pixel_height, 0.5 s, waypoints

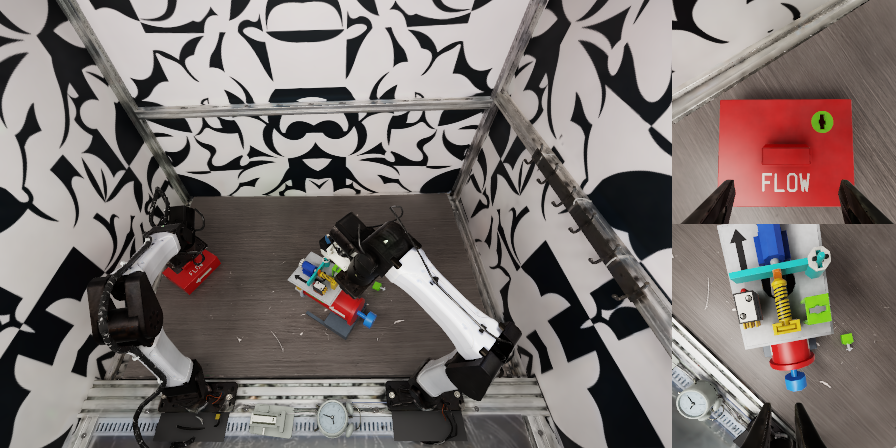R 22 653 335, -22 96 19, 68 1 73, 15. L -508 812 516, -42 87 27, 54 0 84, 71. Camera 921, -2 78 62, 100 2 0

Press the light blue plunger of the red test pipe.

R371298230506516511496 L186257108500500500501
